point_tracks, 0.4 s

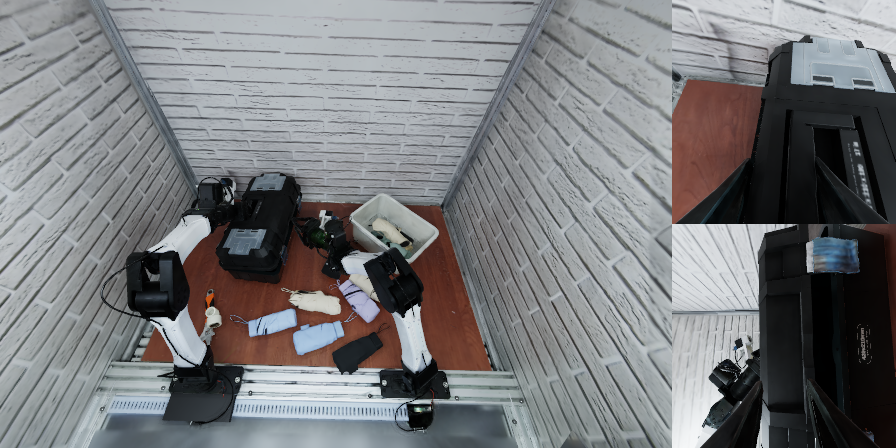R -142 2 942, -81 -42 41, 5 65 76, 46. L -354 -53 974, 15 -15 98, 98 -7 -16, 58. Camera 915, 3 -63 -78
0: (322.9, 239.5, 0.893)
1: (295.3, 218.6, 0.917)
2: (298.2, 230.5, 0.967)
10: (223.1, 213.5, 0.857)
11: (251.2, 209.1, 0.968)
12: (231.8, 210.8, 0.981)

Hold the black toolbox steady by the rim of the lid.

0: (320.3, 241.7, 0.911)
1: (293.8, 221.3, 0.940)
2: (296.8, 233.2, 0.988)
10: (210.8, 212.6, 0.861)
11: (243.1, 205.9, 0.960)
12: (228.6, 211.5, 0.986)
